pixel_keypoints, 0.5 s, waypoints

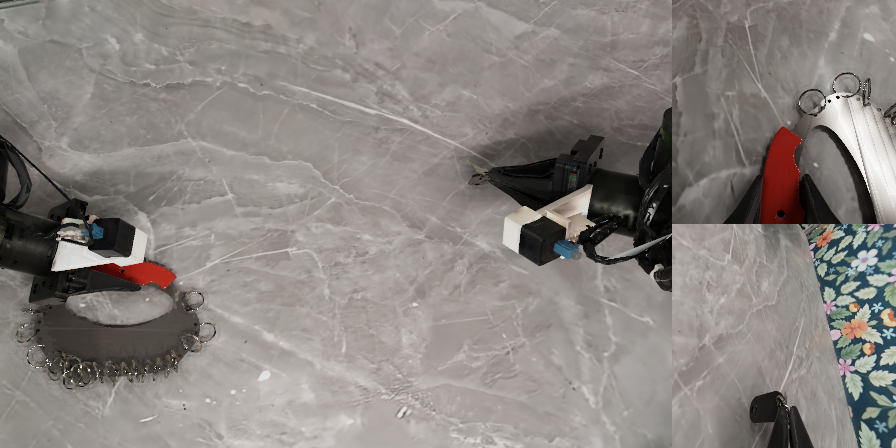R 171 -48 719, -84 -24 48, -5 -86 -51, 3. L -224 52 761, 71 29 65, -8 94 -33, 29. Camera 754, 0 -31 -95

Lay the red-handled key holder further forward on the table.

R786472500665443499666420502 L187524501295580507298554494
